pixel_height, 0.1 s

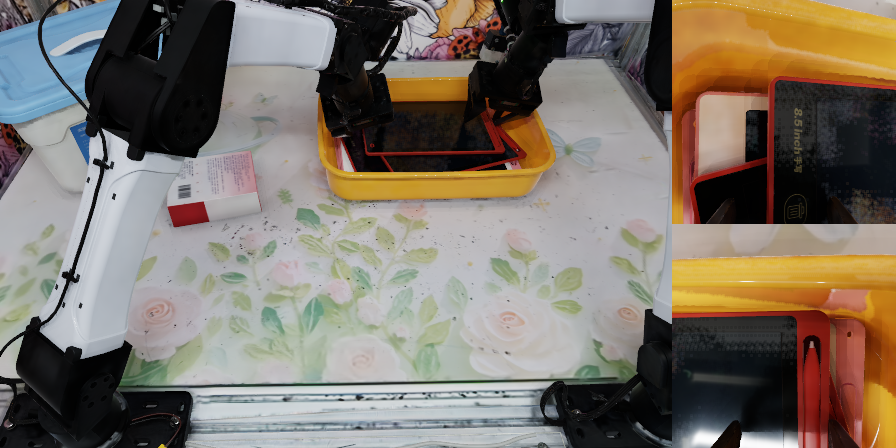R 242 496 683, -21 93 29, 98 21 4, 50. L 45 497 663, 22 86 47, 96 -27 6, 52. Camera 547, -1 75 67, 100 1 0

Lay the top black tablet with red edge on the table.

R481119051499495508501 L369130042498499501499
